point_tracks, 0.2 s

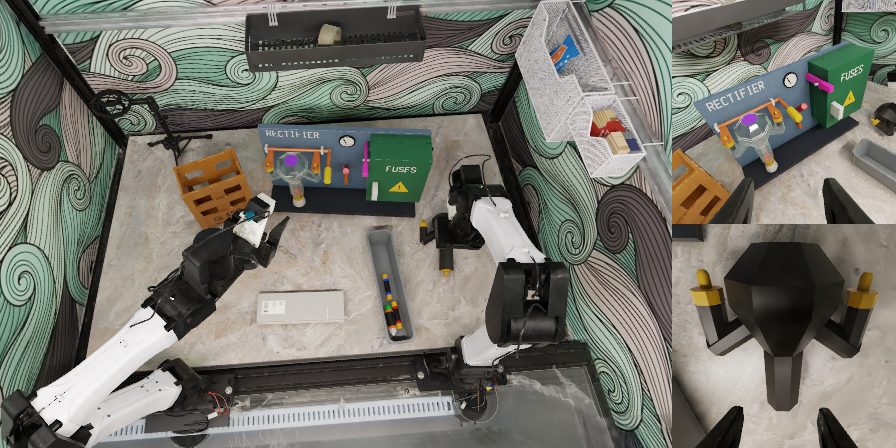R 279 49 989, 2 40 92, 100 4 -4, 49. L -122 -17 794, 48 -63 61, 84 54 -9, 49. Camera 992, -1 -46 -89
0: (464.8, 224.7, 0.879)
1: (437.1, 243.6, 0.991)
2: (465.7, 244.8, 0.988)
10: (234.6, 257.4, 0.721)
11: (288.0, 225.0, 0.791)
12: (258.8, 205.9, 0.798)

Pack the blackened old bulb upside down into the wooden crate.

0: (464.7, 225.0, 0.879)
1: (437.1, 244.5, 0.990)
2: (465.9, 245.7, 0.987)
10: (234.6, 257.4, 0.721)
11: (288.1, 225.2, 0.791)
12: (258.7, 205.9, 0.798)
